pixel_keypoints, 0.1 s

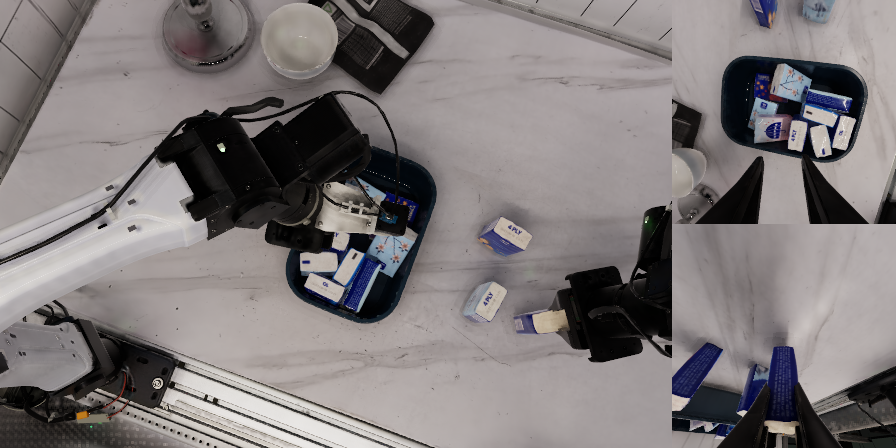R 296 125 661, -20 25 95, 19 96 -22, 20. L -10 -12 618, 32 14 94, -22 97 -7, 40. Camera 751, 0 -22 -98

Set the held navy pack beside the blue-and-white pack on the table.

R782631535714623528722661530 L464459507475532508489460518
